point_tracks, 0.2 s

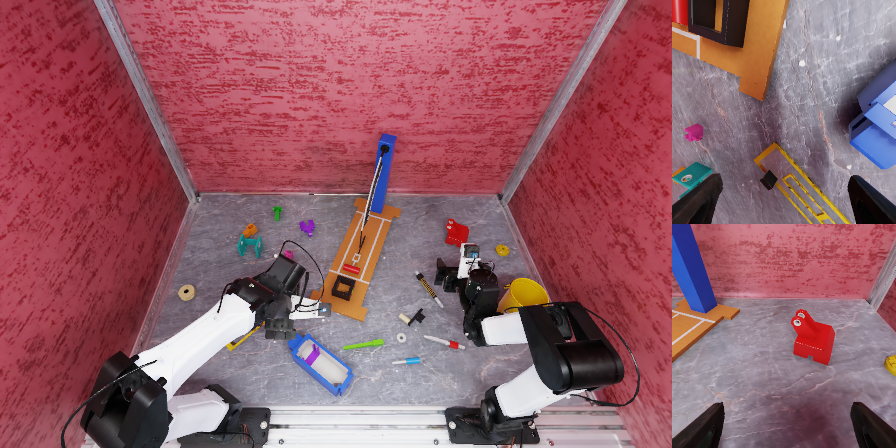R 346 111 943, 5 -54 84, 100 1 -5, 89. L -116 218 838, 13 31 94, -6 95 -31, 89. Camera 893, 1 -64 -77
0: (468.9, 292.6, 0.842)
1: (437.4, 262.4, 0.946)
2: (476.0, 263.0, 0.940)
10: (276.3, 305.6, 0.726)
11: (288.1, 331.9, 0.822)
12: (292.5, 287.9, 0.855)

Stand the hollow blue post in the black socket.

10: (287.7, 311.9, 0.710)
11: (287.3, 342.0, 0.799)
12: (301.1, 298.5, 0.841)
